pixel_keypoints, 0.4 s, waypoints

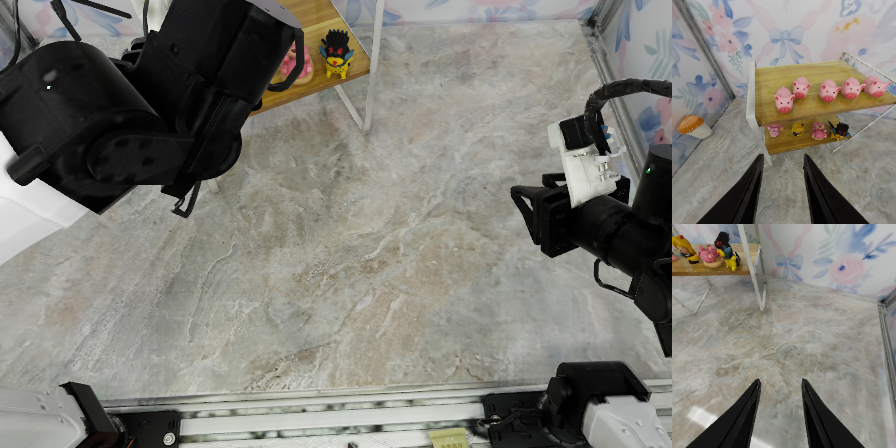R 245 -43 590, -31 -42 85, 92 -34 17, 41. L -136 -170 465, -22 -61 76, 97 -20 12, 45. Camera 701, 0 -45 -89

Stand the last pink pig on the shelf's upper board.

R778509499675461499721435500 L361314488395222486323242486
